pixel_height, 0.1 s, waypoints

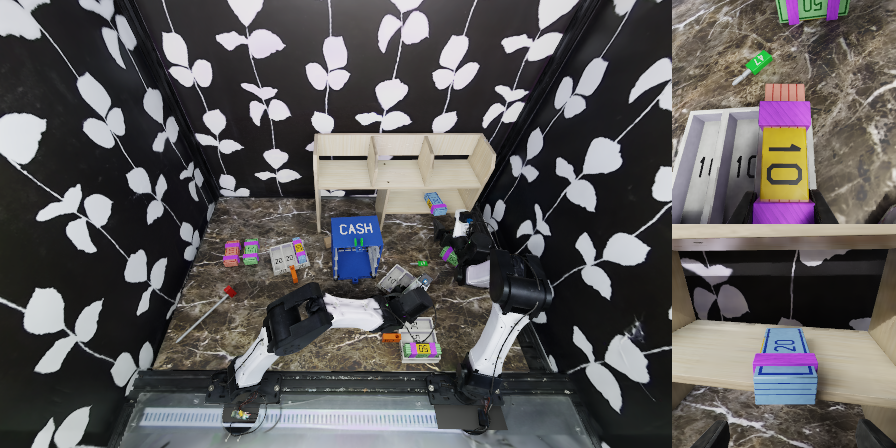R 400 744 636, -17 4 98, 99 1 17, 79. L 245 821 386, 47 62 63, 72 16 -68, 31. Camera 883, 1 77 64, 100 -1 0

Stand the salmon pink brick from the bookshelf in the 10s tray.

R446221138501500500501 L410298049485503495484
